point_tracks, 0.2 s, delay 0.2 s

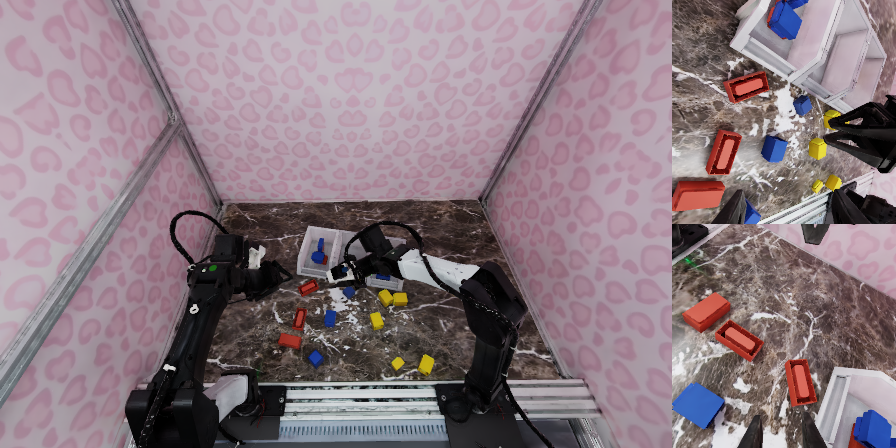R -12 174 840, -83 44 33, -34 -89 32, 24. L -149 161 775, 57 20 80, 73 -58 -37, 53. Camera 889, -1 -64 -77
0: (366.8, 266.5, 0.799)
1: (334.5, 289.1, 0.833)
2: (329.6, 275.0, 0.847)
10: (246.4, 280.4, 0.679)
11: (290.9, 275.4, 0.761)
12: (273.6, 288.6, 0.788)

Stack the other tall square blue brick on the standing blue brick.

0: (350.5, 271.3, 0.788)
1: (342.9, 304.7, 0.844)
2: (324.0, 289.9, 0.858)
10: (251.7, 285.5, 0.708)
11: (294.9, 281.4, 0.786)
12: (278.9, 296.4, 0.811)
